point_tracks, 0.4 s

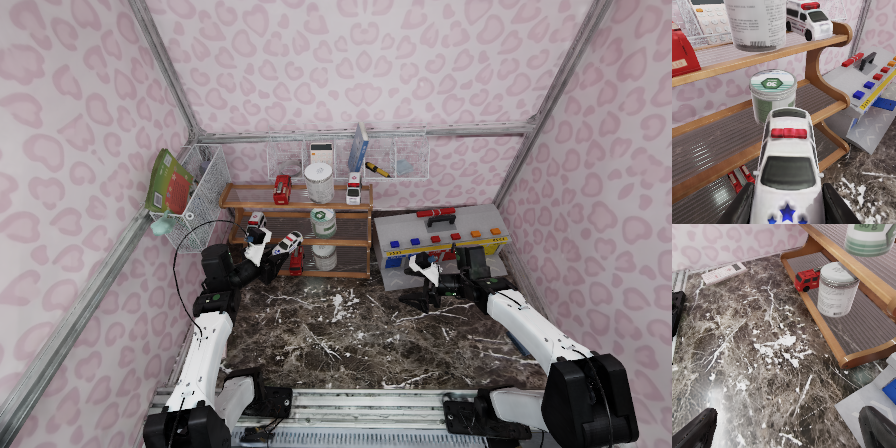R 197 171 784, -84 12 53, 33 -66 68, 88. L -158 77 783, 63 -40 67, 77 44 -46, 39. Camera 898, -5 -67 -74
0: (451.5, 284.6, 0.721)
1: (403.0, 301.2, 0.748)
2: (409.2, 270.0, 0.821)
10: (243.7, 273.8, 0.703)
11: (287.2, 256.8, 0.770)
12: (272.8, 246.4, 0.797)

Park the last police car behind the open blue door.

0: (439.8, 296.8, 0.734)
1: (395.3, 319.9, 0.733)
2: (393.1, 283.8, 0.808)
10: (258.9, 282.1, 0.718)
11: (301.4, 267.9, 0.776)
12: (297.9, 263.0, 0.787)
